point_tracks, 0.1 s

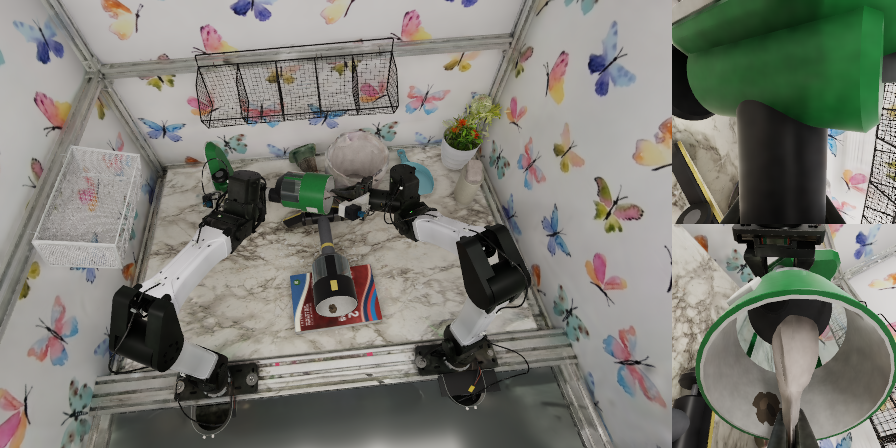R 0 -80 923, -95 -17 27, 4 -90 -43, 6. L -212 -87 942, -5 -42 91, 3 -91 -42, 36. Camera 970, -2 -55 -84
0: (381.7, 200.3, 0.891)
1: (336.0, 197.9, 0.929)
2: (336.4, 188.6, 0.918)
10: (248.0, 208.6, 0.834)
11: (255.0, 181.2, 0.931)
12: (256.3, 201.2, 0.954)

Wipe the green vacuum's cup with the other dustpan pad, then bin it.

0: (378.8, 204.9, 0.882)
1: (331.7, 202.3, 0.910)
2: (333.1, 194.7, 0.912)
10: (248.0, 208.5, 0.834)
11: (255.5, 187.5, 0.938)
12: (255.9, 194.7, 0.946)
